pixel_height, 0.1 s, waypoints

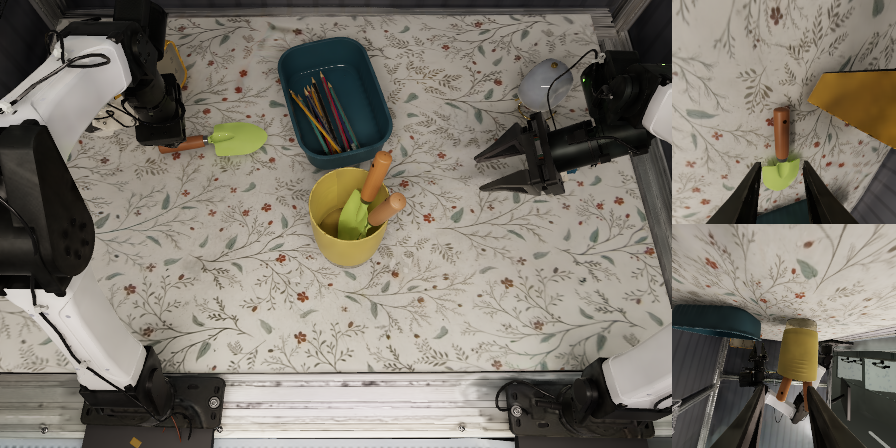R 214 587 312, -82 57 -2, 10 11 -99, 43. L -278 648 424, -10 98 19, -16 -20 96, 44. Camera 726, -1 93 37, 100 1 0

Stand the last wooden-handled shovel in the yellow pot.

R489173139501499498501 L171130079500500500501
